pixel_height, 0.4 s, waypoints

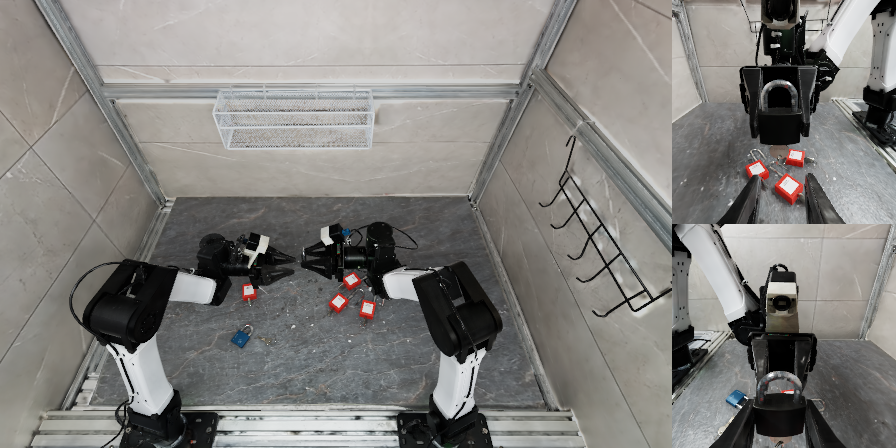R -71 663 454, -100 1 -2, -2 0 100, 32. L -117 694 452, 100 1 -1, -1 -1 -100, 34. Camera 880, 0 76 65, 100 0 0

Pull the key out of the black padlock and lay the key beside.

R307258216500501500468 L302265187501499499501
